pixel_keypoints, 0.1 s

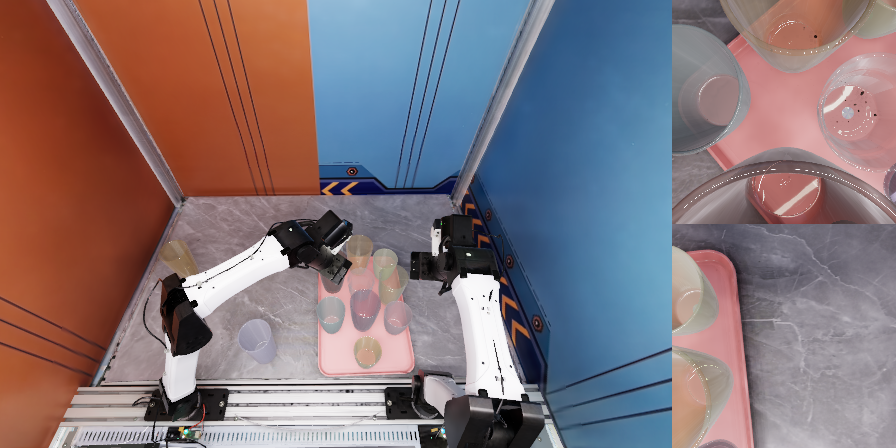R 252 117 761, 5 20 98, 100 5 -6, 93. L -11 113 811, 28 30 91, 79 47 -40, 83. Camera 880, -1 -64 -77

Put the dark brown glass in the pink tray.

R610563500573565500620569500 L481557529508579529484555521
